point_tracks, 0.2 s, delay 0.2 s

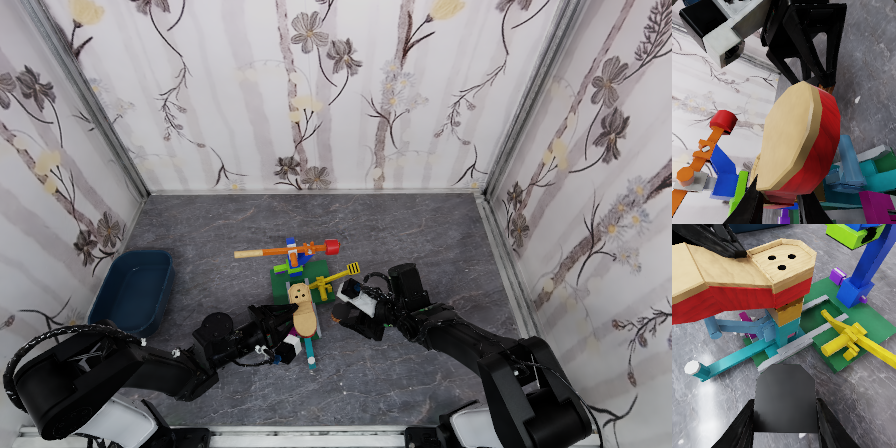R 28 213 864, -78 17 60, 31 -73 61, 39. L -97 201 833, 80 -34 49, 13 90 41, 21. Camera 903, 0 -64 -77
0: (392.5, 313.2, 0.792)
1: (344.3, 326.0, 0.846)
2: (351.7, 303.7, 0.882)
10: (244.0, 339.1, 0.774)
11: (294.6, 320.1, 0.842)
12: (291.4, 305.7, 0.825)

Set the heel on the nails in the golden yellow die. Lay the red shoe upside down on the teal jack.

0: (392.5, 313.3, 0.792)
1: (346.8, 318.4, 0.858)
2: (349.3, 310.9, 0.870)
10: (244.4, 340.5, 0.783)
11: (294.5, 319.3, 0.843)
12: (293.0, 312.2, 0.835)
